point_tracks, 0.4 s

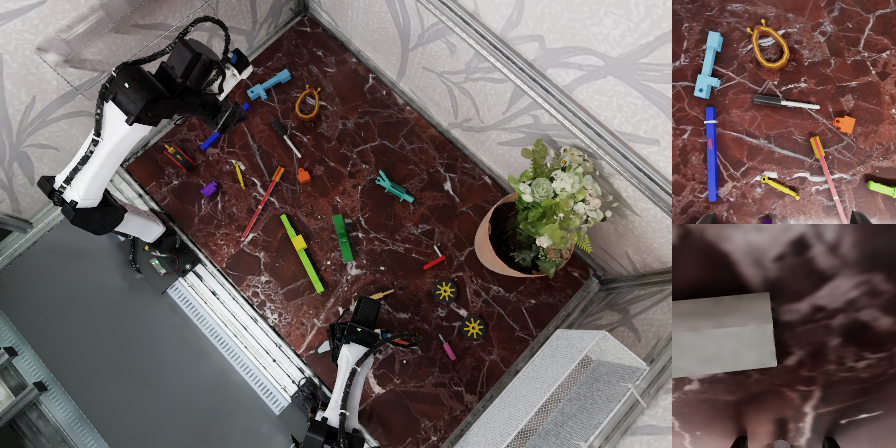R 1 301 1112, -26 25 93, 17 96 -21, 33. L -214 -243 914, 36 -16 92, 70 70 -16, 60. Camera 1166, 0 -21 -98
0: (350.0, 343.7, 1.000)
1: (334.5, 332.8, 1.118)
2: (338.0, 354.2, 1.107)
10: (194.6, 100.6, 0.804)
11: (245.7, 119.3, 0.908)
12: (220.1, 93.8, 0.920)

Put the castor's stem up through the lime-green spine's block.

0: (349.4, 343.3, 1.001)
1: (335.0, 339.2, 1.115)
2: (336.4, 347.3, 1.110)
10: (194.7, 100.6, 0.804)
11: (245.7, 119.4, 0.908)
12: (220.1, 93.9, 0.921)
